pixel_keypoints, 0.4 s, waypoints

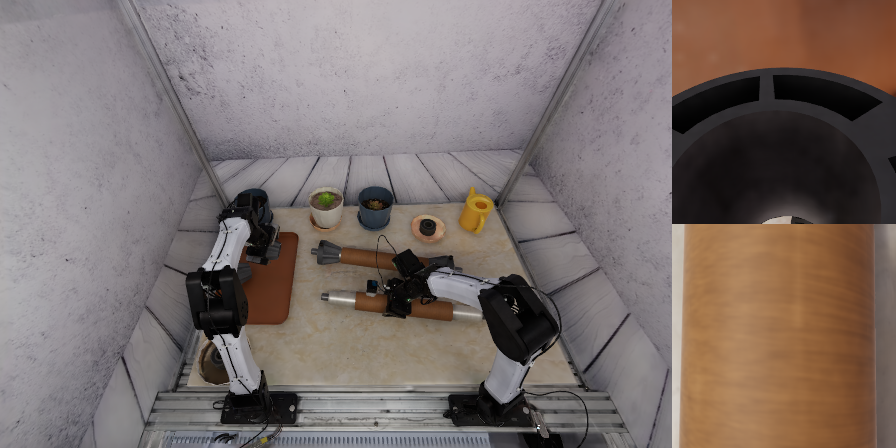R 164 261 943, -42 53 74, 15 -76 63, 60. L -217 85 972, 20 40 89, 23 -91 36, 81. Camera 924, -5 -65 -76

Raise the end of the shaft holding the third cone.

R567594489542621501542604474 L431538488450549480443583470
